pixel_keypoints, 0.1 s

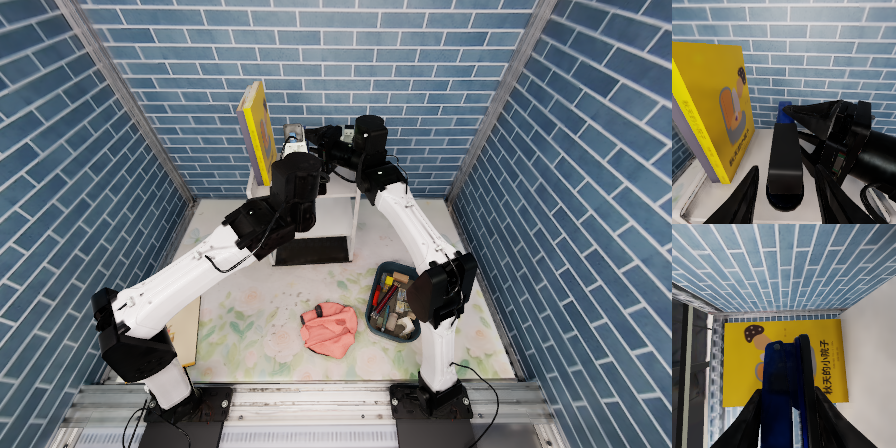R -78 -209 630, -86 -39 33, -1 65 76, 43. L -79 -142 560, -9 -70 71, 100 -7 5, 51. Camera 802, 1 -64 -77

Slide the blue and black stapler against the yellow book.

R511398500469372526470383475 L463448515482399512449402513
